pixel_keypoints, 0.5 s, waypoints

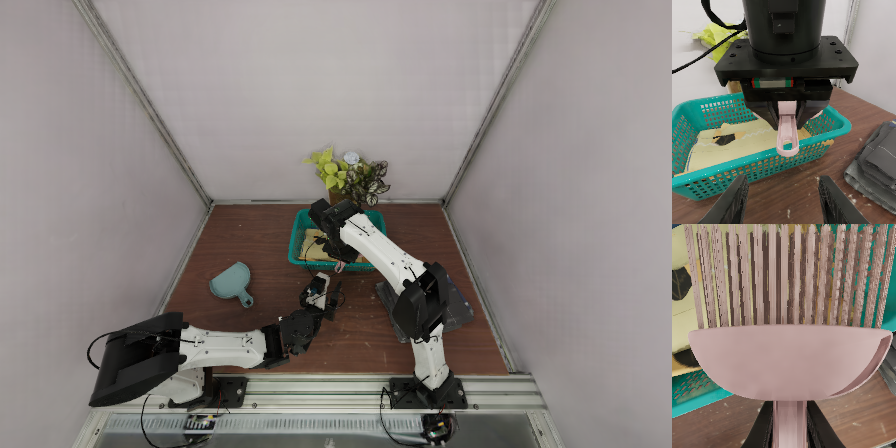R 29 105 736, 14 46 88, 91 30 -30, 21. L -16 170 668, 41 -63 66, 91 32 -27, 49. Camera 798, -1 -65 -76

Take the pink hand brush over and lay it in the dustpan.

R506526492506546490512549499 L483620542513576536490562539
